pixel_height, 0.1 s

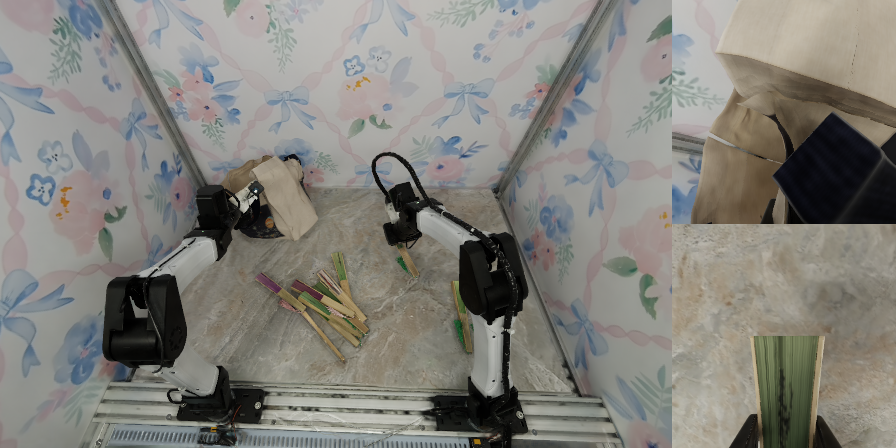R 168 777 556, -9 93 36, 96 -1 26, 30. L -306 635 605, -3 39 92, 61 74 -29, 6. Camera 850, -2 78 62, 100 3 0

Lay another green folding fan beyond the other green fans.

R421226109512506505482 L239199214500500500494
